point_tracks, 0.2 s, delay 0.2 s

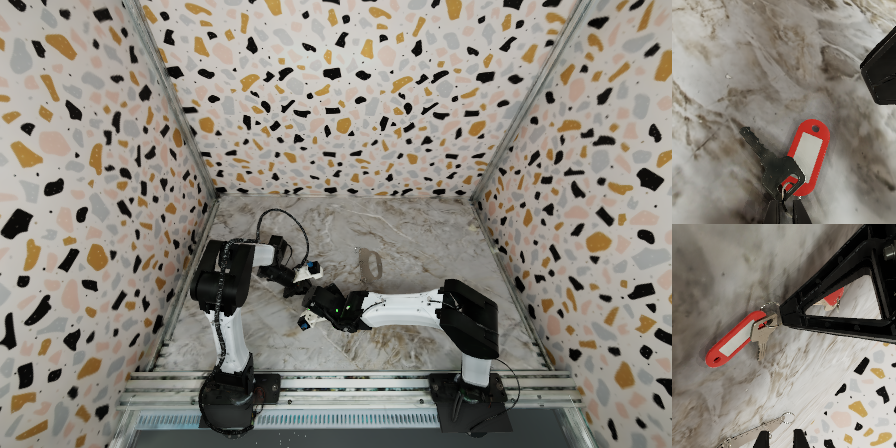R -22 216 862, -19 -8 98, -53 -83 -17, 13. L -79 224 923, 73 53 43, -2 64 -77, 8. Camera 874, 3 -64 -76
0: (336.6, 308.3, 0.745)
1: (331.8, 297.8, 0.865)
2: (326.2, 289.5, 0.860)
10: (282.9, 275.1, 0.872)
11: (311.9, 295.1, 0.912)
12: (312.6, 288.2, 0.933)

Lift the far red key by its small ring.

0: (336.6, 308.3, 0.745)
1: (331.8, 297.8, 0.865)
2: (326.2, 289.5, 0.859)
10: (284.5, 273.0, 0.877)
11: (312.2, 295.1, 0.912)
12: (312.7, 289.1, 0.935)
